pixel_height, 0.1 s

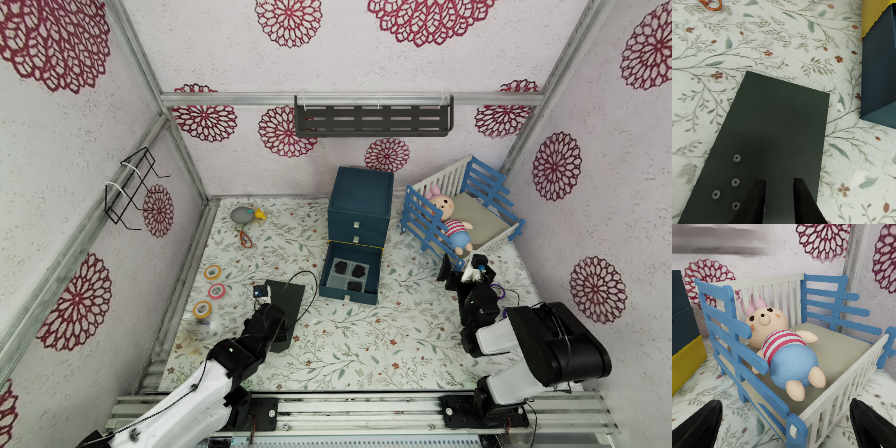R 368 739 478, 14 4 99, 99 1 -14, 94. L -172 809 339, 3 68 73, 99 -11 6, 20. Camera 882, 0 77 64, 100 0 0

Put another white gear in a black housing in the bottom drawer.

R463260143500500500500 L274325043485503505500
